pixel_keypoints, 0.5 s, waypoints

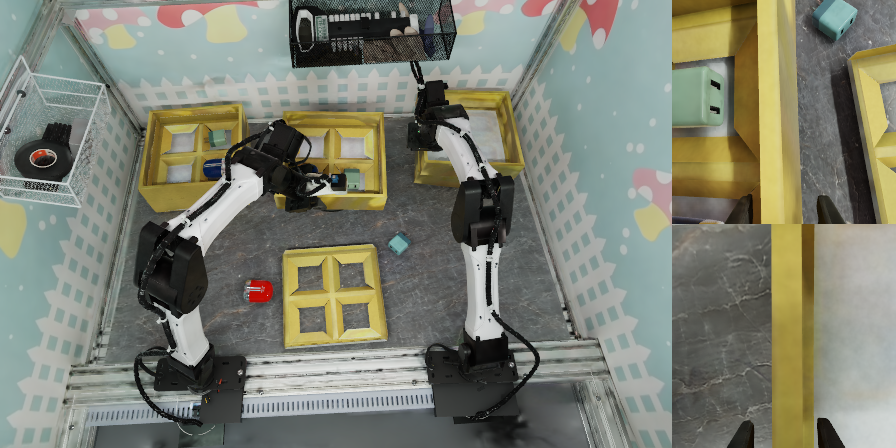R 235 -223 1114, 2 2 100, 100 4 -2, 29. L -35 -58 949, 55 25 80, -4 96 -27, 31. Camera 979, 0 -45 -89

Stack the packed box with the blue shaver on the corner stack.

R594365502577380502591381502 L455439507486478509487452507
